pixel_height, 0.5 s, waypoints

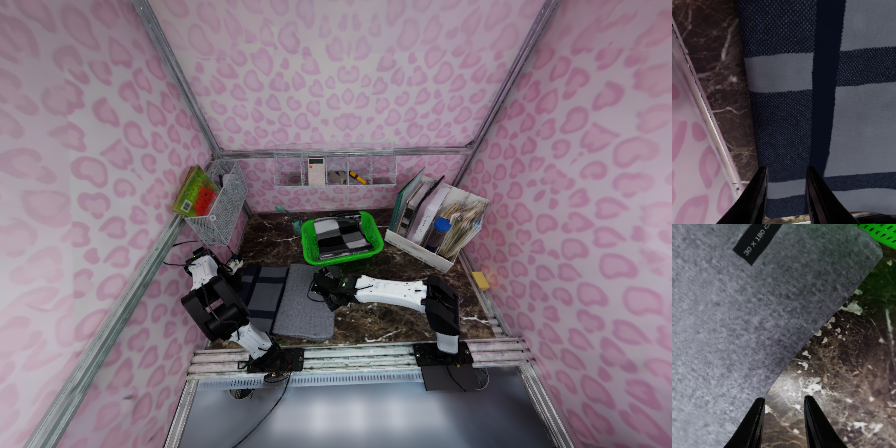R -21 811 300, -15 94 30, 84 -4 54, 30. L -434 818 341, 7 100 6, 99 -6 -11, 30. Camera 898, -2 77 64, 100 2 0

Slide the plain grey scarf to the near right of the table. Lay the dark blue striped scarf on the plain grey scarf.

R330295097506502508501 L232287079503500505499
